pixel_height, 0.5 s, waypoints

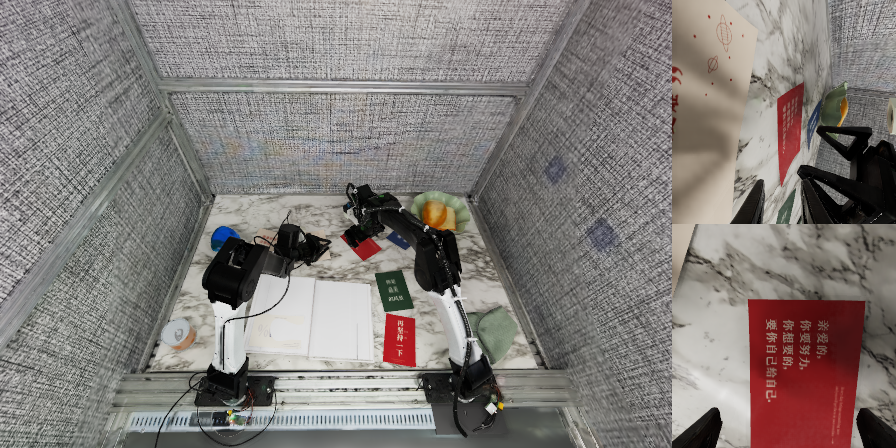R 103 820 622, -16 96 22, 80 -1 60, 90. L -20 821 590, 74 41 54, 33 -91 25, 25. Camera 868, 1 77 64, 100 -2 0

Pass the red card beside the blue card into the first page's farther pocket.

R360245004499503499501 L327244050502501499501
